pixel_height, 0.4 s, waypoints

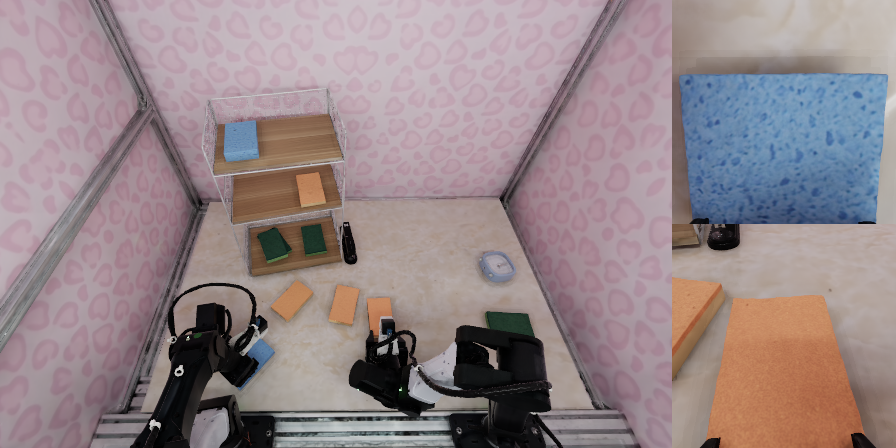R 119 868 340, 0 41 91, 100 -1 0, 54. L -238 862 264, 17 97 19, 78 -1 -63, 62. Camera 894, -1 77 64, 100 1 0

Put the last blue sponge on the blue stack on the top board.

R382331046501500500460 L243361049501500500459
